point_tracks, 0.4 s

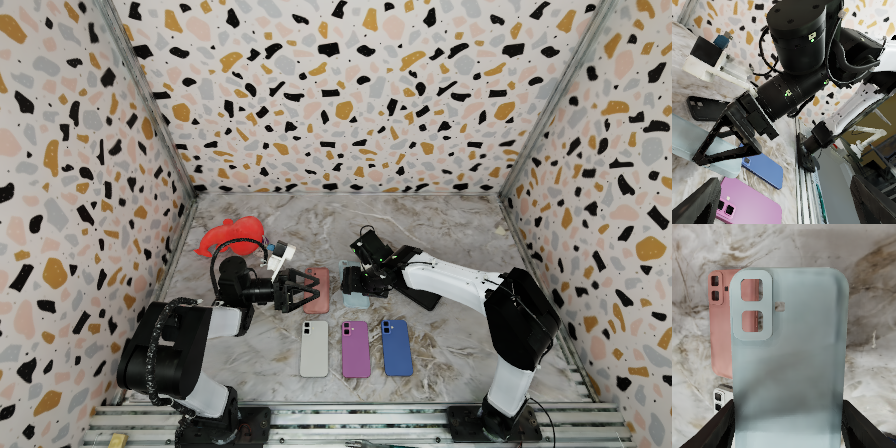R 55 174 906, -35 37 86, 94 17 31, 74. L -52 150 789, 100 -4 5, 5 12 -99, 93. Camera 893, 1 -64 -77
0: (376.2, 277.5, 0.803)
1: (340.0, 286.2, 0.892)
2: (372.0, 289.9, 0.920)
10: (262.7, 290.1, 0.784)
11: (313.6, 295.4, 0.733)
12: (314.3, 280.6, 0.845)

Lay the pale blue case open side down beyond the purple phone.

0: (365.2, 277.8, 0.822)
1: (340.1, 286.5, 0.927)
2: (370.9, 287.9, 0.938)
10: (260.2, 290.7, 0.790)
11: (310.6, 282.9, 0.746)
12: (310.9, 286.0, 0.857)
